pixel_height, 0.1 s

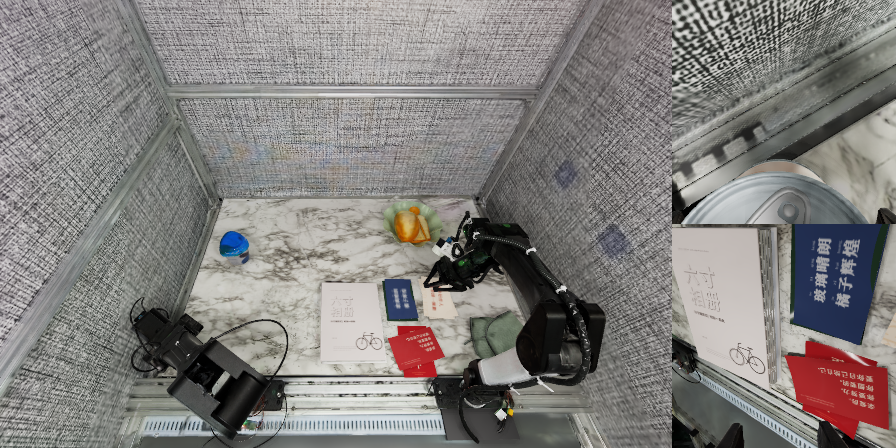R 275 717 369, -60 80 -6, 80 60 -1, 39. L -467 847 258, -49 82 28, 49 -1 87, 93. Camera 889, 0 77 64, 100 0 0

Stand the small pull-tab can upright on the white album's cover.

R433283175503500496501 L176342036499500499499
